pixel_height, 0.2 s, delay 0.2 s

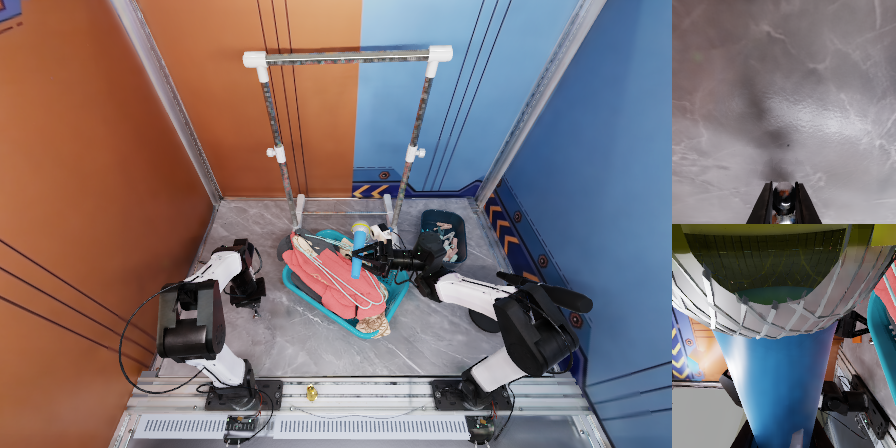R 54 623 408, -100 -2 5, -2 100 1, 28. L -261 839 370, 5 99 -9, 96 -2 28, 16. Camera 878, 0 76 64, 100 0 0

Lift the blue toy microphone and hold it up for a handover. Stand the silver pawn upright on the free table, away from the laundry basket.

R357258254500500500472 L246280063555498519484
